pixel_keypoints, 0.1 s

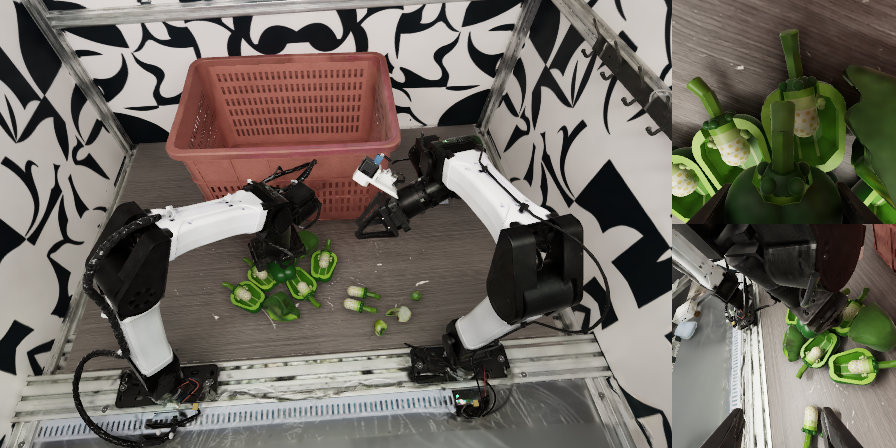R 53 6 734, -83 46 31, 11 -41 91, 51. L -137 83 876, -11 45 88, 90 -34 29, 66. Camera 841, -2 -57 -82

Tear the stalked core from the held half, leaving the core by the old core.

R580461500526517496527493503 L431516443457531450424548469
